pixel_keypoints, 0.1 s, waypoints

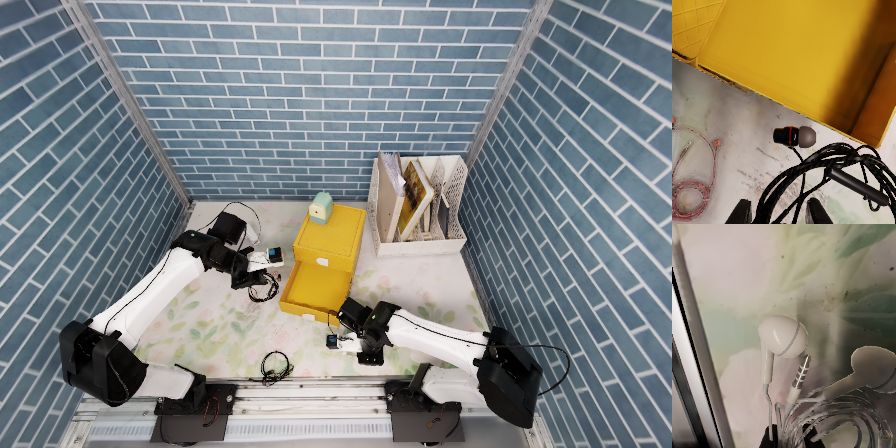R 85 369 789, -7 65 76, 5 -76 65, 14. L -209 150 782, 42 44 79, 19 81 -55, 29. Camera 891, 2 -64 -77

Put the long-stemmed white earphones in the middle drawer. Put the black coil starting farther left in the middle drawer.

R536670500530697506529685494 L415551490444574506443565485
